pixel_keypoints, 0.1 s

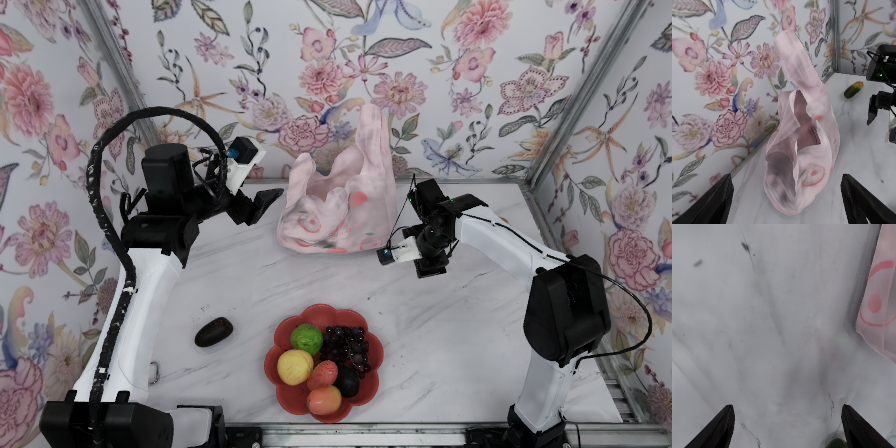R 193 86 911, -12 44 89, -25 -88 41, 76. L -133 -84 699, 64 -38 67, 66 72 -23, 77. Camera 868, 0 -64 -77

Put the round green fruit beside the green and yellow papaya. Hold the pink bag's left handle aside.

R588532462577593464561532467 L372464501446461500412404501
